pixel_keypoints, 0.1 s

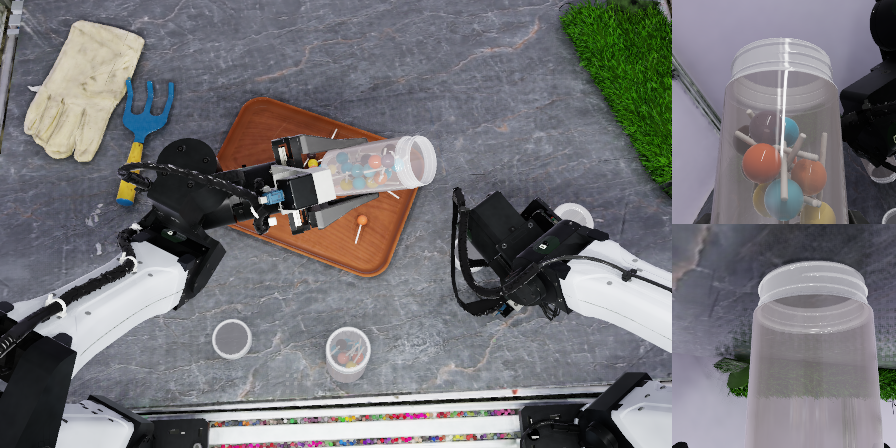R 317 18 833, 56 -24 79, -68 -68 28, 82. L 28 -60 678, 98 -22 5, 21 96 16, 55. Camera 864, 1 -35 -94

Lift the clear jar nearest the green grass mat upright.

R705560491763562492700480493 L419453500528440494523396504
